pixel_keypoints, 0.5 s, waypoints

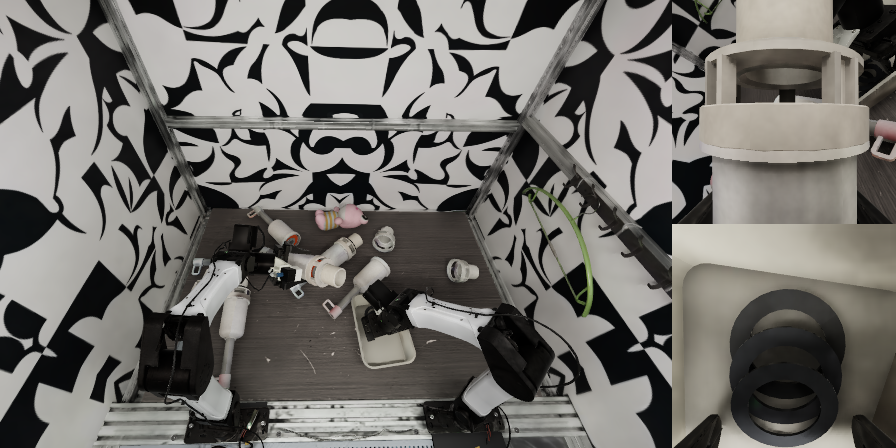R 139 324 888, -8 51 86, 96 -20 21, 79. L -90 120 812, 90 12 42, -15 99 6, 71. Camera 900, 4 -65 -76

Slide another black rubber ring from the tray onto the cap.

R553640504527660504559646506 L427559500466582500471543501
